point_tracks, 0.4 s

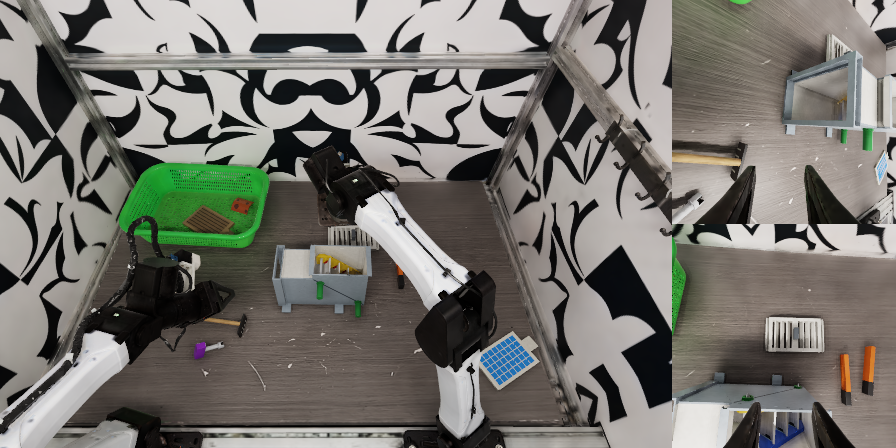R 15 -26 835, 2 6 100, 100 -6 -2, 34. L -243 160 822, 47 -1 88, 80 -43 -42, 34. Camera 884, 1 -62 -79
0: (342.7, 206.4, 0.715)
1: (330.7, 213.0, 0.835)
2: (355.0, 211.4, 0.835)
10: (177.9, 308.9, 0.716)
11: (232.5, 293.1, 0.810)
12: (215.8, 301.8, 0.833)

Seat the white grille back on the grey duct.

0: (348.7, 201.5, 0.787)
1: (334.2, 217.2, 0.902)
2: (356.9, 216.1, 0.904)
10: (177.9, 309.0, 0.715)
11: (232.6, 293.2, 0.810)
12: (215.8, 301.9, 0.833)
